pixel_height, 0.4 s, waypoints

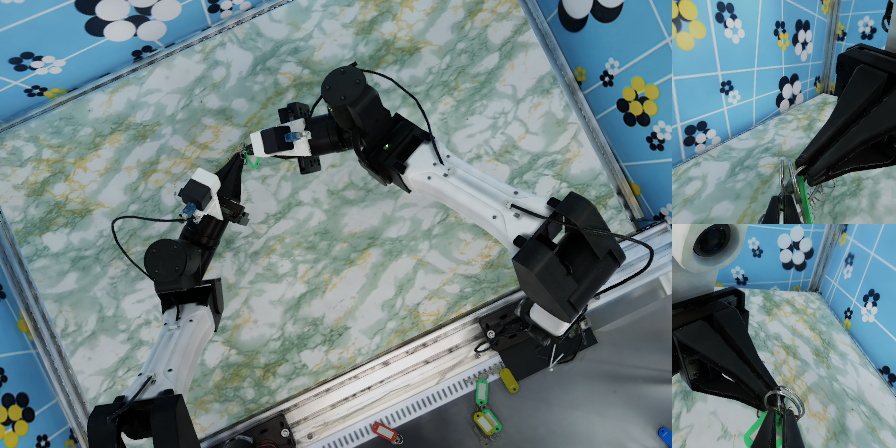R -123 638 143, -95 27 -14, -19 -19 96, 3. L -156 656 128, 42 2 91, 91 -1 -42, 2. Camera 815, 0 100 4, 100 0 0

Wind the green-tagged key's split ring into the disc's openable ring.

R256149176500500500497 L238162157499500500498
